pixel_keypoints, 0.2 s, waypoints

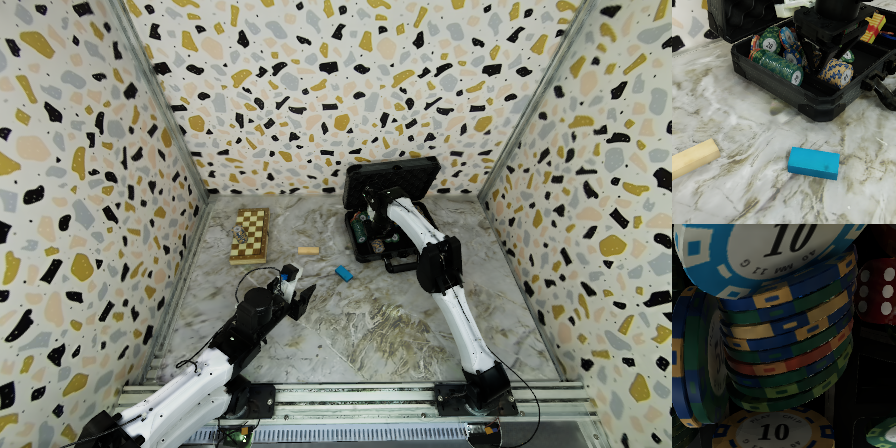R 144 53 1049, -4 52 85, 98 -13 13, 39. L -89 158 784, 52 -43 74, 84 43 -34, 58. Camera 877, 2 -65 -76

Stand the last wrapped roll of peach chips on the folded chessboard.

R547491490533518493547516492 L437630500480599498455576502
